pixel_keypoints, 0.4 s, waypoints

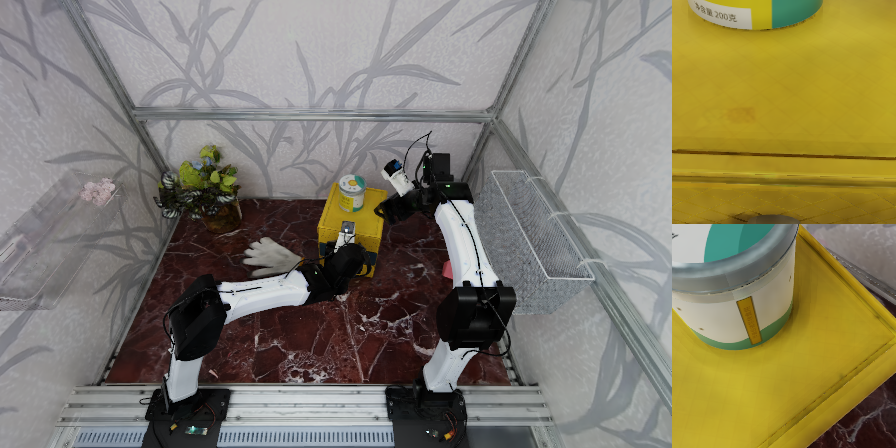R 152 -58 827, -49 0 87, 76 -50 42, 91. L 35 61 853, 19 -44 88, 98 16 -13, 60. Camera 887, 1 -64 -77

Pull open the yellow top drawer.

R584465502539484500565456501 L505564505524533505501527504
